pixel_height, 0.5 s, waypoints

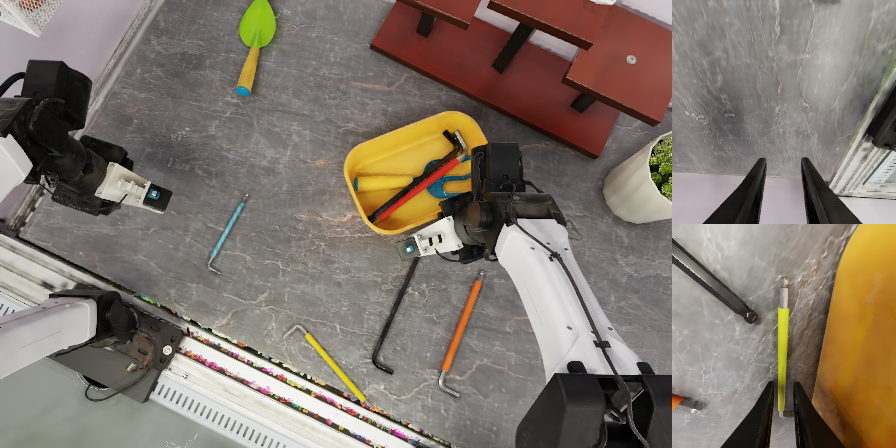R 204 732 141, -4 99 12, -34 -13 93, 21. L -339 662 188, -1 100 -1, -32 -1 -95, 39. Camera 752, 1 98 20, 100 -1 0

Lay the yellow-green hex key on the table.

R453232013500502500500 L118192090500500500501
